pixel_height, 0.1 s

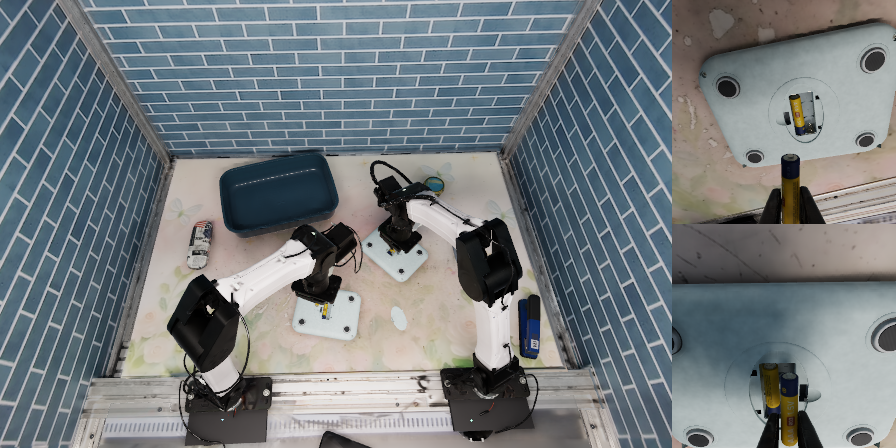R 158 938 481, 0 100 -1, 70 0 -71, 9. L -56 878 307, -1 100 -9, 94 -2 -33, 9. Camera 980, -1 86 51, 100 1 0

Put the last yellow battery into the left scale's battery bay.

R396247041500500500493 L324300085510486499493
